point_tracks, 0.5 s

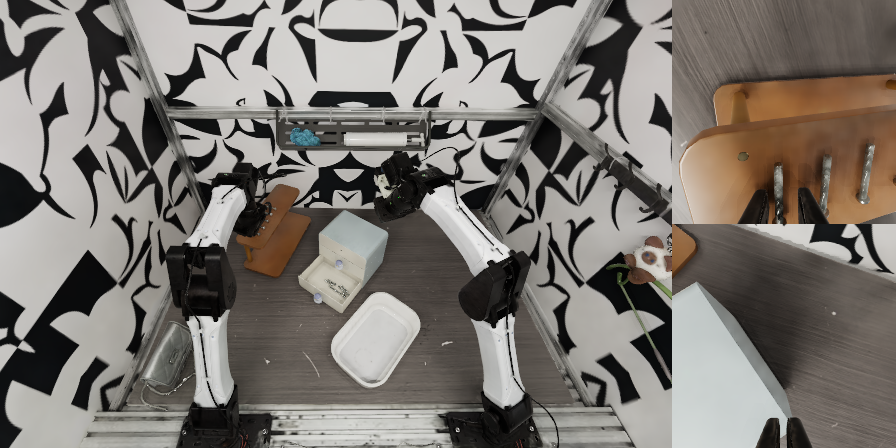R 142 -32 852, -16 21 96, 94 -26 21, 3. L -251 19 888, -9 45 89, 34 -83 45, 15. Camera 820, 2 -69 -72
0: (399.7, 201.5, 0.737)
1: (381.0, 214.2, 0.850)
2: (388.2, 212.2, 0.855)
10: (246.5, 211.2, 0.781)
11: (256.3, 225.5, 0.896)
12: (250.9, 235.1, 0.880)

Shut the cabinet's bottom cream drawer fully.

0: (341.5, 243.7, 0.671)
1: (339.4, 245.6, 0.790)
2: (347.2, 242.5, 0.790)
10: (246.1, 204.5, 0.760)
11: (256.3, 220.5, 0.874)
12: (250.7, 230.4, 0.857)
